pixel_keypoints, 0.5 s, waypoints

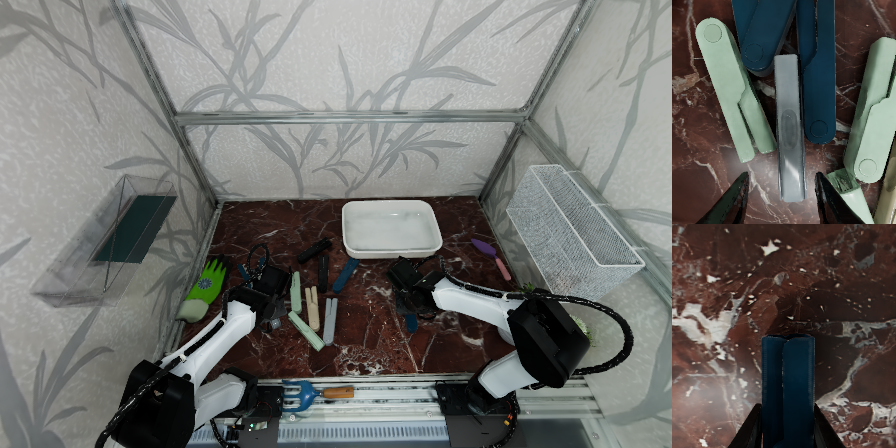R 227 253 887, 7 38 92, 100 -3 -6, 30. L -204 256 843, -16 31 94, 92 -30 26, 47. Camera 882, -1 -64 -77

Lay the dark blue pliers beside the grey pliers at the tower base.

R581613501564619501577618504 L429626500442622499423633501
